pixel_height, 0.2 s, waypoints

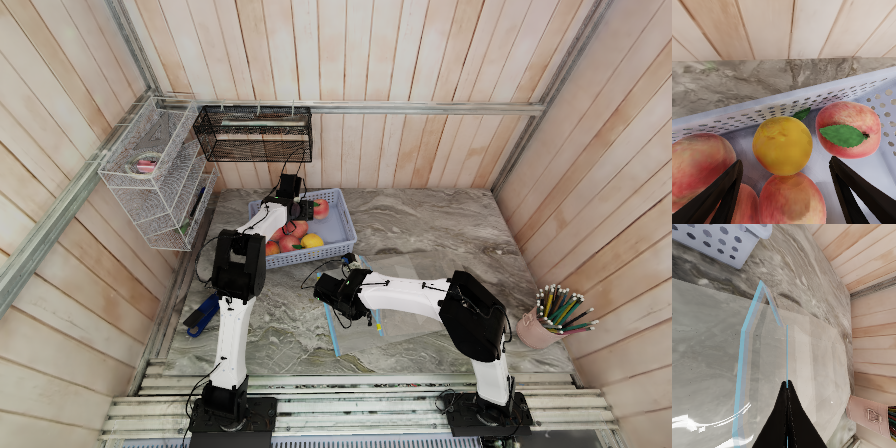R 121 785 419, 41 64 65, 76 -63 14, 1. L -132 804 716, 4 76 64, 100 -3 -2, 89. Camera 882, 1 77 63, 100 -1 0

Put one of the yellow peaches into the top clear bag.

R377275120493482509499 L296215052490499502499
